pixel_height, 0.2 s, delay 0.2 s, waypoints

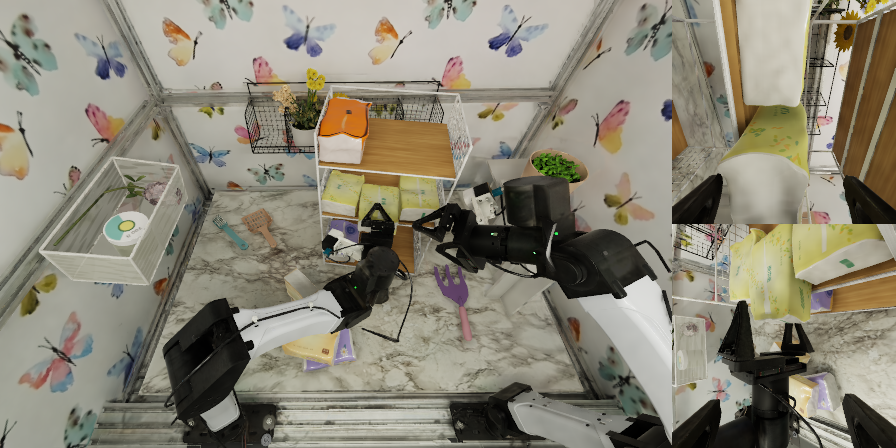R 185 444 323, -63 58 51, 65 76 -6, 89. L 91 514 420, 11 3 99, 0 -100 3, 89. Camera 797, 0 78 63, 100 0 0

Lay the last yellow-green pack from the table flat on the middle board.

R431238352501501500500 L374236278500483502443
